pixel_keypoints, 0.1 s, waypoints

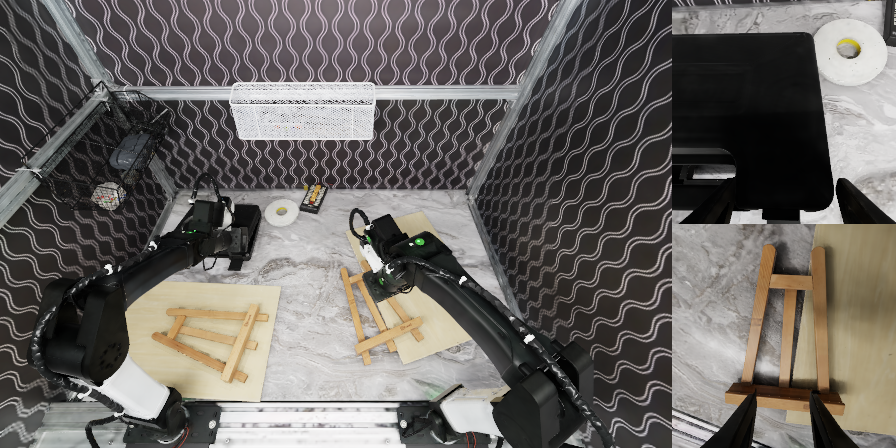R 105 155 696, -11 43 90, 91 -33 27, 39. L -305 39 854, 1 -3 100, 100 3 -1, 74. Camera 800, 0 -63 -78

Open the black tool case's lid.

R558575499532604499555588501 L380505482411509484383507484
